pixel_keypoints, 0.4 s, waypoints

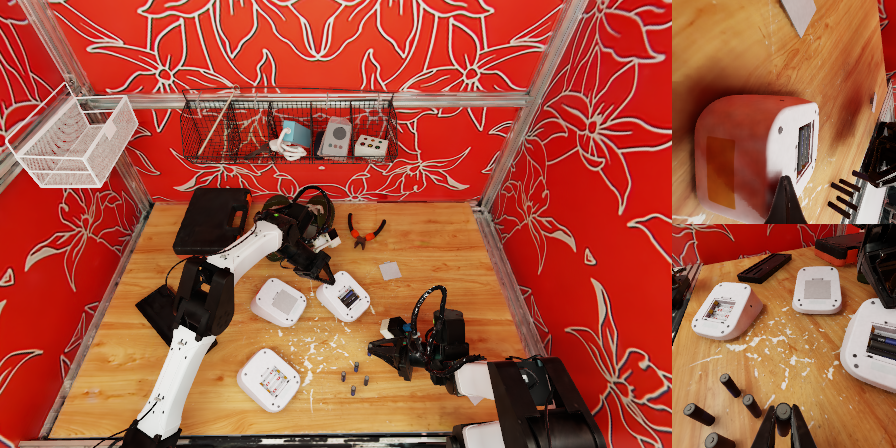R 88 288 816, -91 3 42, 30 -66 69, 9. L -14 152 946, 67 63 38, 55 -8 -83, 0. Camera 873, 0 -67 -75

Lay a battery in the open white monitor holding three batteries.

R584677482533670508537663503 L463550514494591517490590517
